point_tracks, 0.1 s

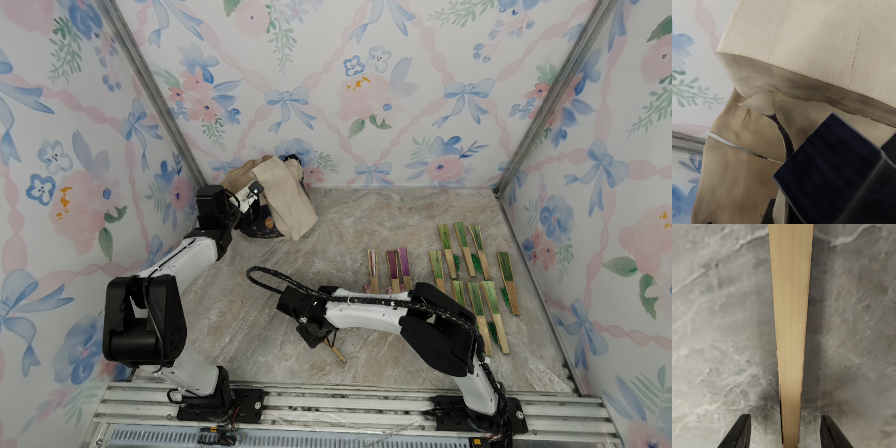R -51 295 823, -10 49 87, 74 -55 40, 40. L -288 -75 880, -2 -48 88, 63 67 39, 6. Camera 850, -3 -62 -78
0: (319.9, 321.9, 0.719)
1: (309.2, 338.3, 0.811)
2: (325.7, 323.4, 0.835)
10: (226.2, 217.3, 0.775)
11: (241.8, 201.7, 0.885)
12: (235.0, 195.4, 0.875)

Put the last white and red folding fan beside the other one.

0: (320.5, 322.4, 0.722)
1: (310.0, 339.2, 0.813)
2: (326.3, 324.2, 0.837)
10: (226.2, 217.3, 0.775)
11: (241.1, 200.9, 0.884)
12: (235.9, 196.2, 0.876)
